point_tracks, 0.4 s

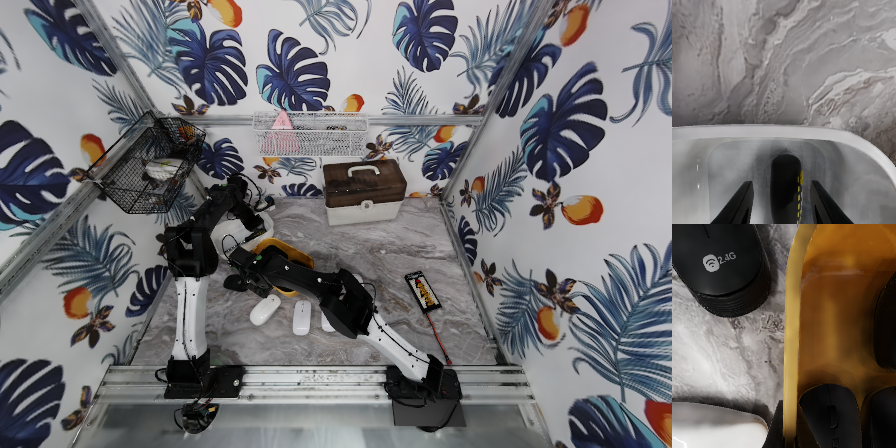R -239 208 799, -19 39 90, 49 -76 43, 4. L -317 7 952, 24 44 86, 61 63 -49, 43. Camera 796, 0 -63 -78
0: (264.5, 277.4, 0.690)
1: (265.5, 286.5, 0.794)
2: (269.8, 280.5, 0.804)
10: (242.6, 211.6, 0.848)
11: (263.2, 230.6, 0.936)
12: (256.4, 221.0, 0.967)

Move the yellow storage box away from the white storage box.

0: (264.2, 277.2, 0.688)
1: (265.6, 286.1, 0.792)
2: (269.1, 281.1, 0.800)
10: (234.6, 206.7, 0.806)
11: (257.0, 227.9, 0.891)
12: (250.3, 218.1, 0.924)
